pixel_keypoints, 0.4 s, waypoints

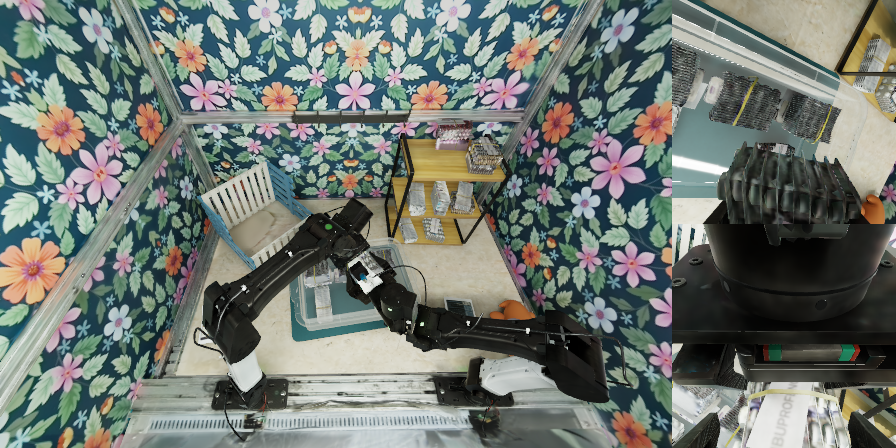R 67 112 751, -41 -60 69, 78 -62 -6, 80. L 48 80 785, 26 25 93, 78 -62 -5, 56. Camera 885, 0 -63 -77

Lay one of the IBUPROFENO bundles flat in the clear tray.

R565629466524591474557557472 L505520513523524511505543510
